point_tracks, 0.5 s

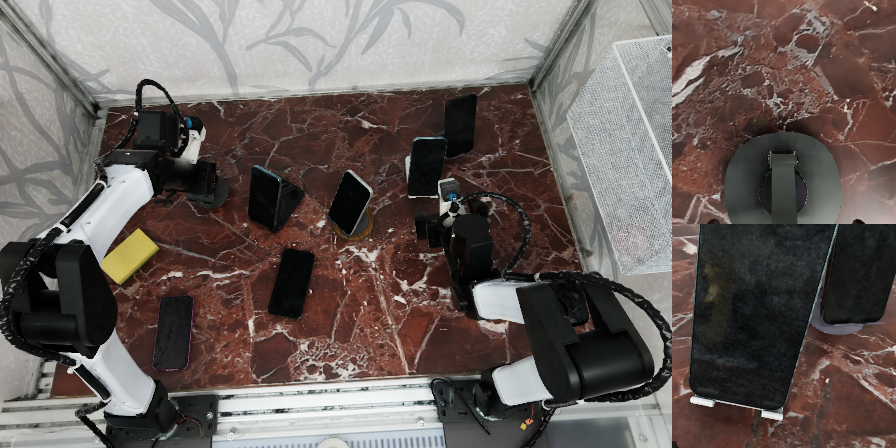R 228 -42 869, -3 -69 73, 97 -18 -14, 91. L -291 -100 890, 9 -5 99, 98 16 -8, 58. Camera 864, -2 -39 -92
0: (458.2, 245.1, 0.782)
1: (418.0, 208.8, 0.876)
2: (471.4, 198.7, 0.861)
10: (174.4, 173.8, 0.771)
11: (218.5, 180.5, 0.887)
12: (183.9, 175.1, 0.893)

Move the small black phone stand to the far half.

0: (458.2, 245.1, 0.782)
1: (418.0, 208.8, 0.876)
2: (471.4, 198.8, 0.861)
10: (177.2, 167.4, 0.793)
11: (212.0, 172.3, 0.910)
12: (196.0, 169.6, 0.913)
